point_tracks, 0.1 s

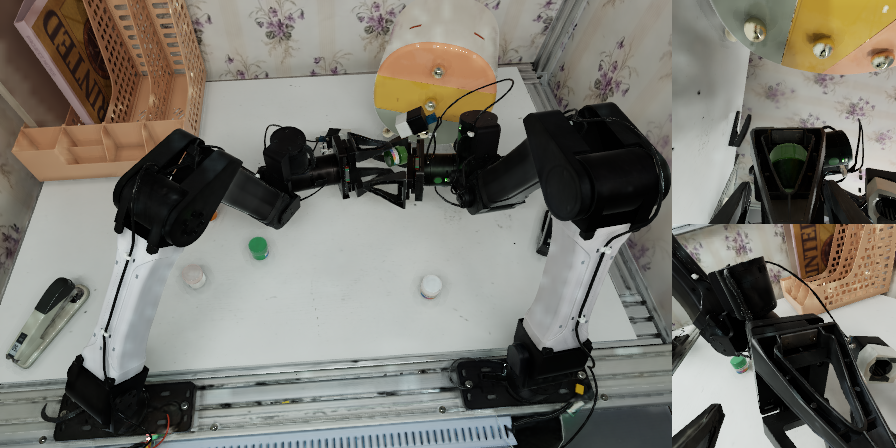R 65 -98 764, -99 -4 16, 14 -70 70, 87. L 89 -117 782, 98 -20 10, -7 -71 -70, 51. Camera 718, -1 -53 -85
0: (442.0, 170.0, 0.744)
1: (370.0, 188.2, 0.726)
2: (374.9, 151.5, 0.801)
10: (320.2, 171.8, 0.770)
11: (385.0, 143.2, 0.757)
12: (384.8, 174.9, 0.807)

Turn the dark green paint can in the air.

0: (442.0, 170.0, 0.744)
1: (369.9, 188.3, 0.726)
2: (375.0, 151.3, 0.802)
10: (320.2, 171.8, 0.770)
11: (385.0, 144.2, 0.759)
12: (384.8, 174.0, 0.805)
